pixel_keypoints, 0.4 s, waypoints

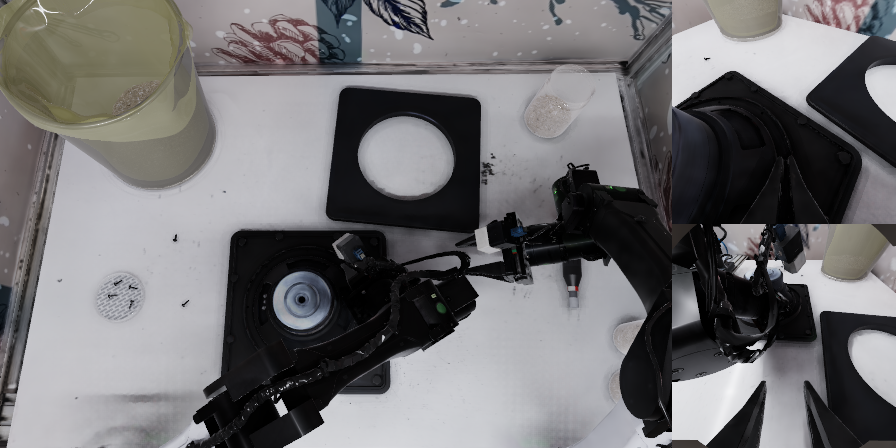R 206 54 769, -87 20 45, -6 -95 32, 41. L 22 74 820, -49 -41 77, 79 -58 20, 7. Camera 848, -1 -31 -95

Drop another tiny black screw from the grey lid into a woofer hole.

R710530499632577501627525499 L554622505518560504509571506
